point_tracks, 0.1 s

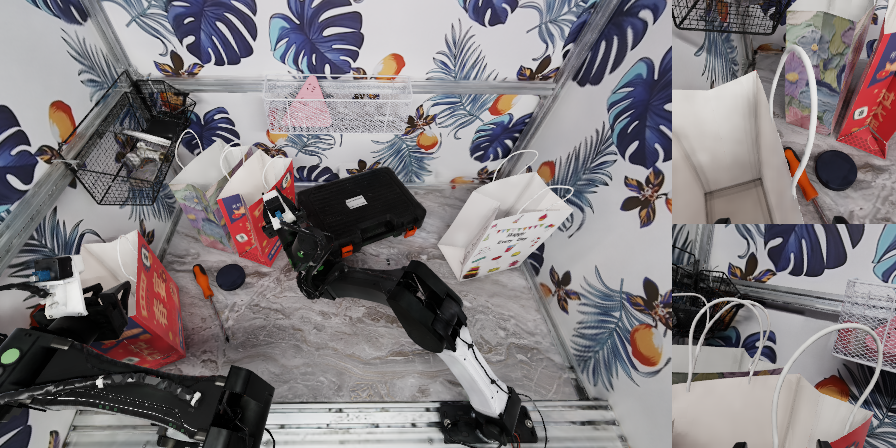R -153 -69 727, -45 -85 27, 89 -44 11, 31. L -395 115 533, -9 -45 89, 100 -8 6, 47. Camera 808, 2 -63 -78
0: (292.6, 238.2, 0.694)
1: (262.1, 199.6, 0.724)
2: (281.6, 190.4, 0.729)
10: (62.2, 344.9, 0.426)
11: (130.6, 287.9, 0.535)
12: (90.9, 291.5, 0.531)

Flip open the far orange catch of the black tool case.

0: (308.2, 248.7, 0.698)
1: (277.3, 220.2, 0.764)
2: (302.5, 205.1, 0.765)
10: (71.7, 336.8, 0.403)
11: (145.1, 292.2, 0.523)
12: (99.1, 304.2, 0.517)
